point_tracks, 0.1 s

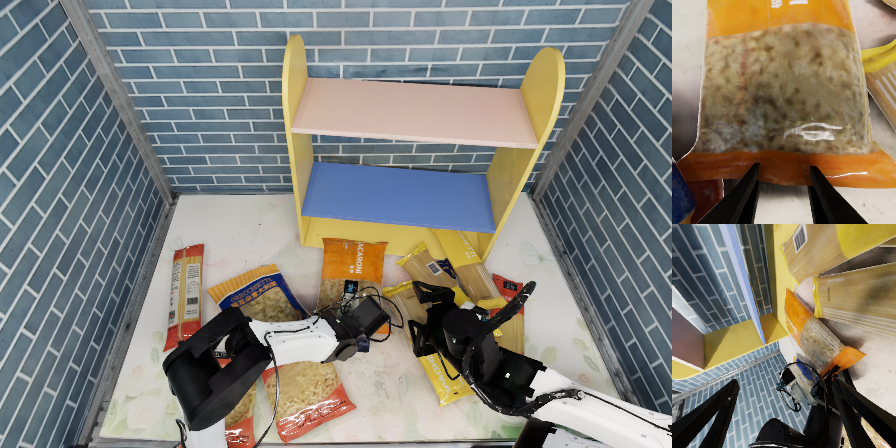R 165 169 796, -37 -38 85, -3 92 40, 92. L 29 251 913, 7 13 99, 99 8 -9, 44. Camera 882, -1 -64 -77
0: (452.0, 342.5, 0.694)
1: (418.8, 282.1, 0.773)
2: (412.7, 327.4, 0.818)
10: (345.9, 337.5, 0.795)
11: (361.9, 330.8, 0.911)
12: (334.9, 327.9, 0.916)

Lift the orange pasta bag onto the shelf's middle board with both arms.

0: (452.0, 342.5, 0.694)
1: (418.9, 282.1, 0.773)
2: (412.7, 327.4, 0.818)
10: (345.2, 337.1, 0.800)
11: (360.8, 331.2, 0.916)
12: (333.7, 328.0, 0.921)
